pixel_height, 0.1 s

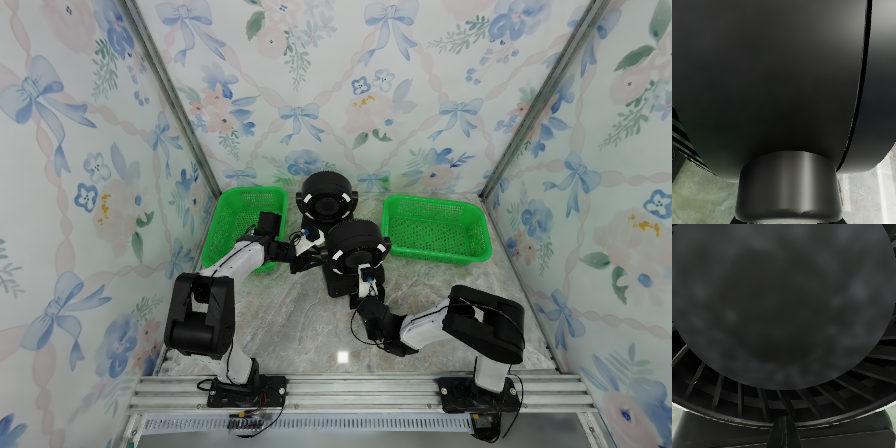R 75 764 407, -19 19 96, 98 -1 19, 0. L -45 723 450, 85 50 17, 19 0 -98, 35. Camera 882, 0 78 63, 100 0 0

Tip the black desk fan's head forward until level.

R358272117503500504500 L320257158500500500465
